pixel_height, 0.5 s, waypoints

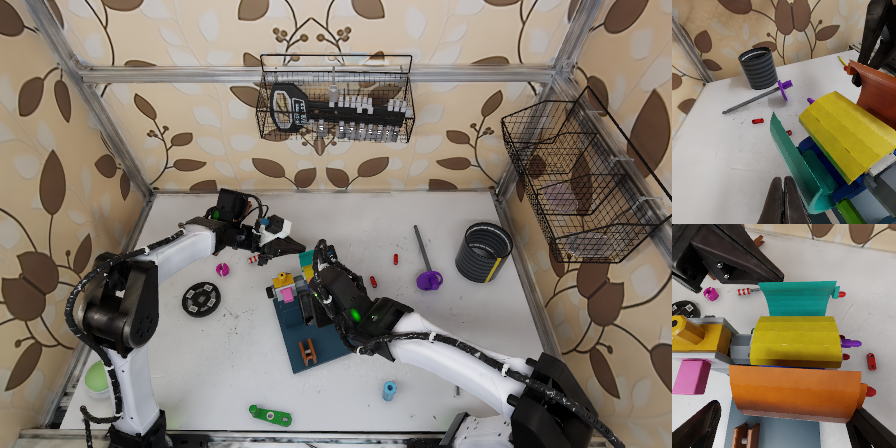R -35 715 391, -33 66 68, 93 9 37, 86. L -98 725 512, 95 31 -5, -11 19 -98, 0. Camera 901, -1 78 63, 100 2 0

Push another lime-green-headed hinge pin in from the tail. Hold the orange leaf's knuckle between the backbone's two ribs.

R330298214503498499499 L303257161494498504500
